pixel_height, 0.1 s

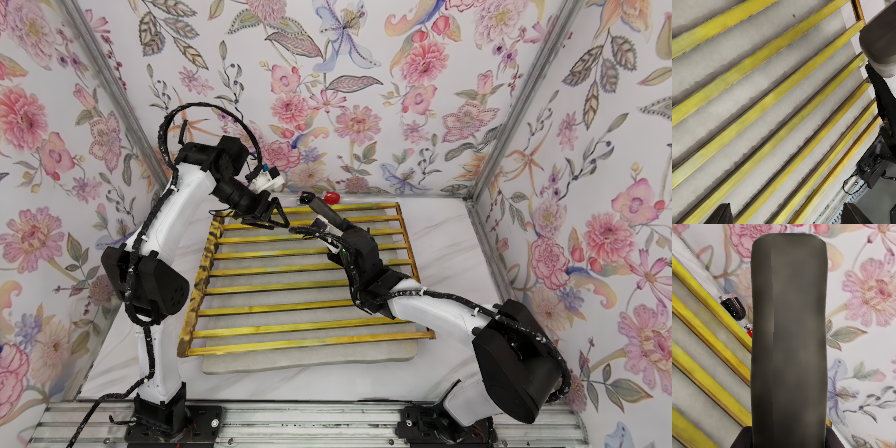R 24 604 514, -22 24 95, 63 -70 33, 31. L -137 581 504, 62 78 0, 71 -57 -41, 59. Camera 842, 1 75 66, 100 -1 0

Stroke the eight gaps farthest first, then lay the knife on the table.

R338227241512516499469 L280217281480477488501
